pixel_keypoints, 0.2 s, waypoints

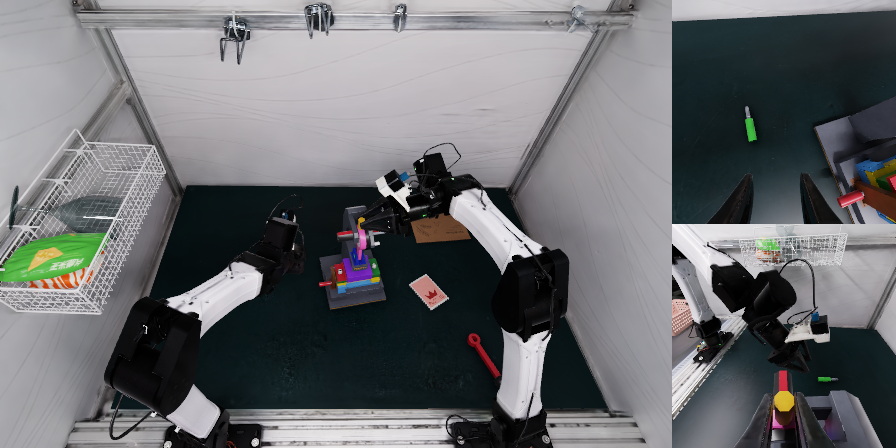R 64 -6 782, -96 26 2, -19 -74 64, 16. L -119 75 913, 8 -8 99, 99 10 -7, 39. Camera 877, 1 -64 -77

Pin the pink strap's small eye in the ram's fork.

R581475500531503503527489497 L443563543460548541435550533
